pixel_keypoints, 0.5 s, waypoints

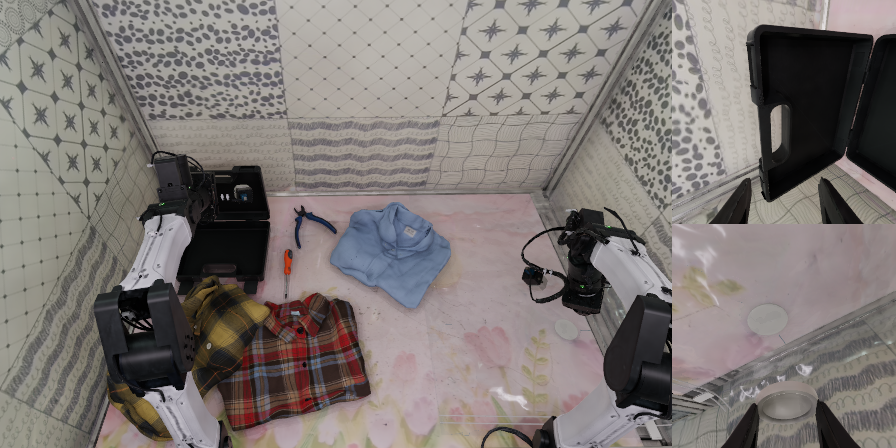R 539 171 852, 42 59 69, 45 -80 41, 43. L -295 -83 920, 1 -30 95, 1 95 30, 49. Camera 893, -1 -64 -77

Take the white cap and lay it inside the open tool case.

R748569474728628488733596490 L368478484398470483395423468
